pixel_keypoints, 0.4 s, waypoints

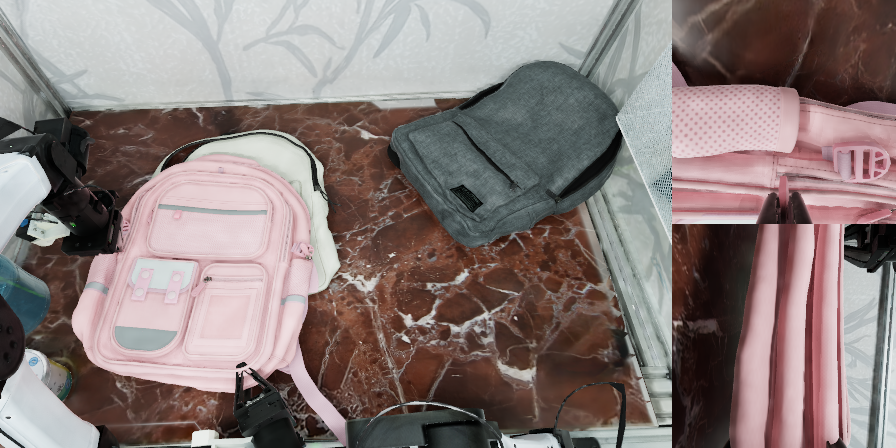R -134 231 705, -48 -69 54, -9 -57 -81, 40. L -372 35 779, 3 47 88, -6 -88 47, 5. Camera 789, -2 -48 -87

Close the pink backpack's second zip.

R444835502414726479412719525 L243483494282529492280545495
